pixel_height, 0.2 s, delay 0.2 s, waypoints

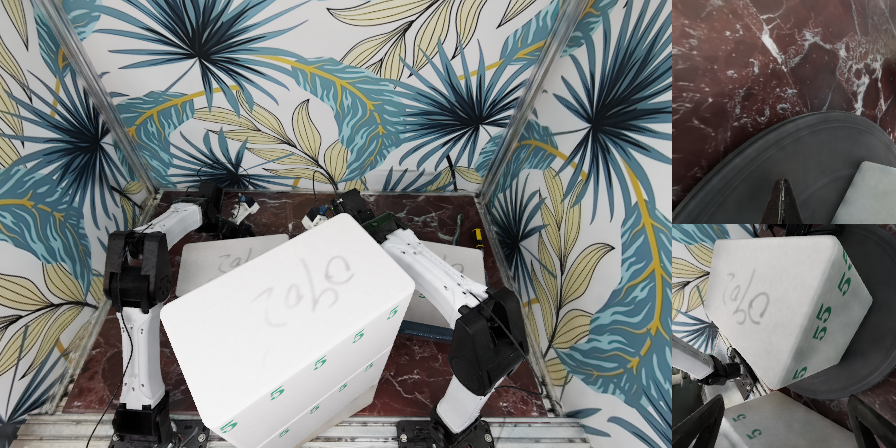R -62 660 408, -74 67 2, 61 66 44, 94. L -223 824 600, 63 76 17, 72 -49 -49, 0. Camera 877, 1 78 63, 100 -2 0

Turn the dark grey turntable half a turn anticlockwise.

R304269217500500500500 L258246040498503502500
